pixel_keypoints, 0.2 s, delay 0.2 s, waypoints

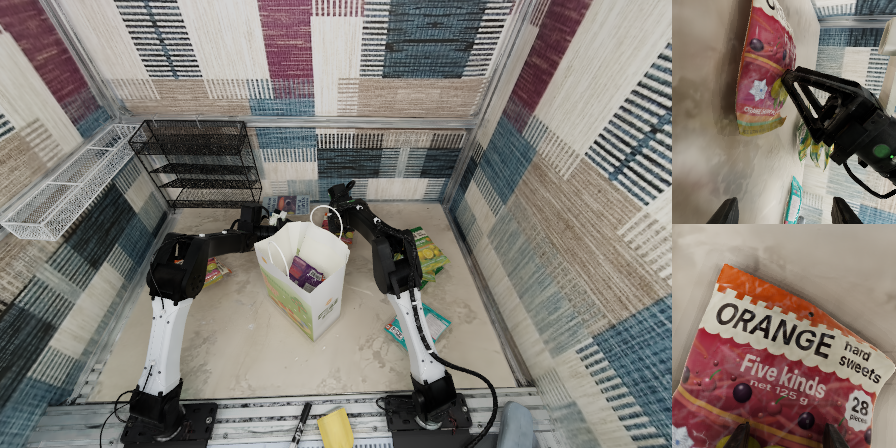R 16 10 1027, -8 20 98, 99 -11 10, 40. L -121 38 954, 91 4 41, 31 -70 -64, 51. Camera 807, 1 -68 -73

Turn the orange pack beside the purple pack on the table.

R509500492497519483509514489 L431515500468504496463527503
